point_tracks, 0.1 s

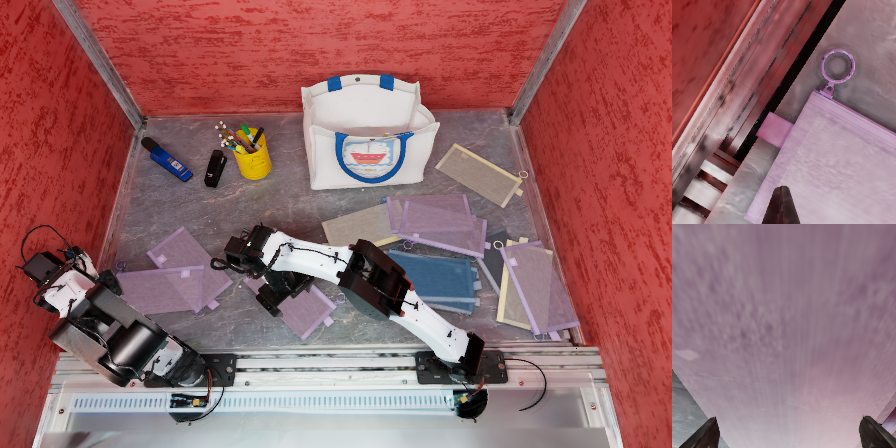R -104 186 992, 17 61 77, 70 -63 34, 83. L -542 168 975, -18 19 96, 83 -50 26, 0. Camera 982, -1 -47 -88
0: (278.9, 275.7, 0.899)
1: (276.8, 316.1, 0.974)
2: (308.4, 286.6, 1.009)
10: (87.9, 293.2, 0.859)
11: (112.1, 292.4, 0.978)
12: (103.9, 296.9, 0.973)

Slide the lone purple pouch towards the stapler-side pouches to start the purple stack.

0: (279.6, 276.6, 0.879)
1: (277.9, 318.0, 0.954)
2: (310.3, 287.4, 0.988)
